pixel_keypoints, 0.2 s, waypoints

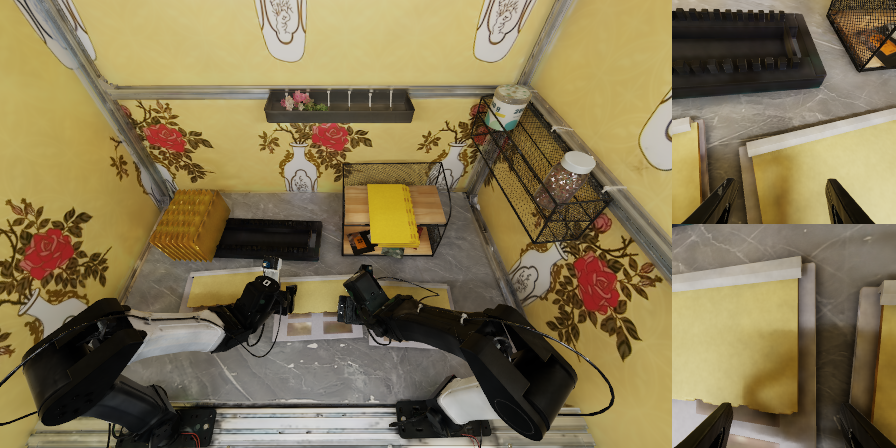R 52 235 809, -24 21 95, 97 13 21, 75. L -147 177 820, 26 -21 94, 97 10 -24, 61. Camera 799, -1 -64 -77

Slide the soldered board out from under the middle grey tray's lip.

R540632500507626501543629500 L426623500462597498433590502
